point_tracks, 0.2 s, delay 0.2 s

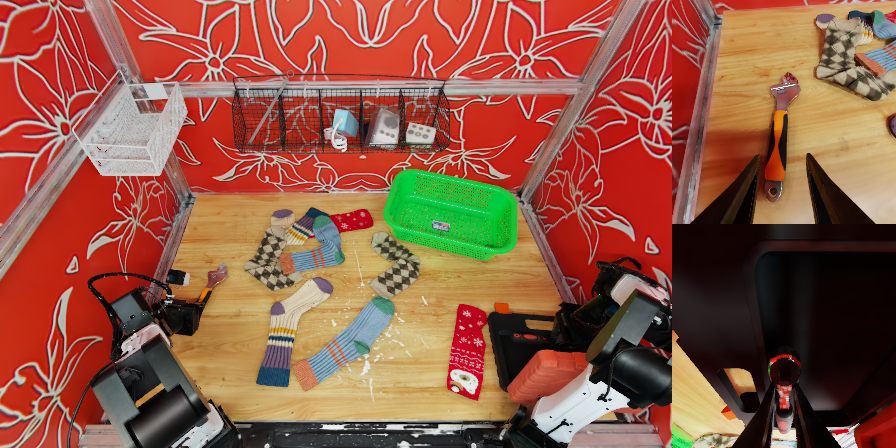R 534 279 860, -15 64 75, -10 75 -66, 18. L -364 207 899, 11 -14 98, 99 10 -9, 48. Camera 875, -1 -65 -76
0: (592.3, 317.9, 0.769)
1: (555.4, 332.5, 0.872)
2: (560.3, 347.5, 0.847)
10: (163.8, 326.1, 0.781)
11: (204.4, 307.8, 0.896)
12: (178.7, 304.4, 0.903)

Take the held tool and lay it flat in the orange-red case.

0: (587.6, 323.1, 0.783)
1: (553.1, 340.4, 0.879)
2: (555.7, 348.4, 0.866)
10: (164.0, 326.7, 0.782)
11: (205.1, 308.6, 0.896)
12: (179.7, 305.1, 0.904)
